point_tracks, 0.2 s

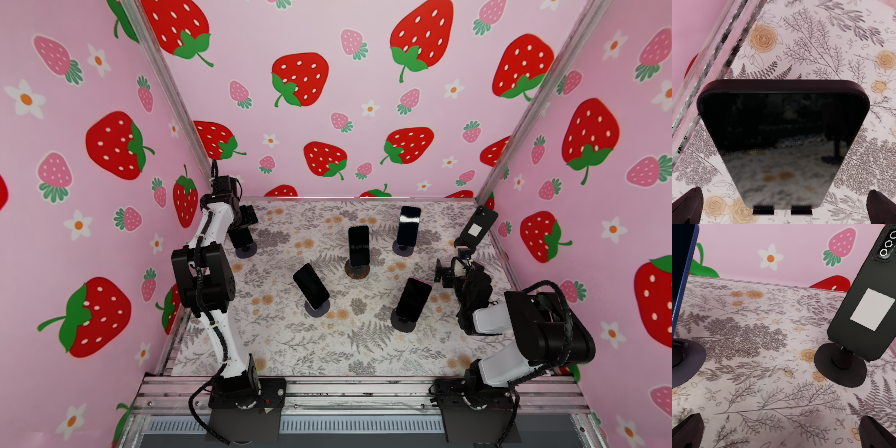R 396 129 914, 10 -55 83, 99 -4 -15, 96. L -351 2 957, -23 22 95, 89 -34 29, 96. Camera 888, 0 -63 -77
0: (463.9, 289.3, 0.815)
1: (435.7, 262.6, 0.923)
2: (472.0, 262.1, 0.906)
10: (231.7, 216.1, 0.843)
11: (252.5, 219.0, 0.974)
12: (219.6, 230.3, 0.940)

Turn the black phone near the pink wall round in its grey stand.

10: (232.6, 216.6, 0.861)
11: (254.1, 219.3, 0.991)
12: (221.9, 230.5, 0.961)
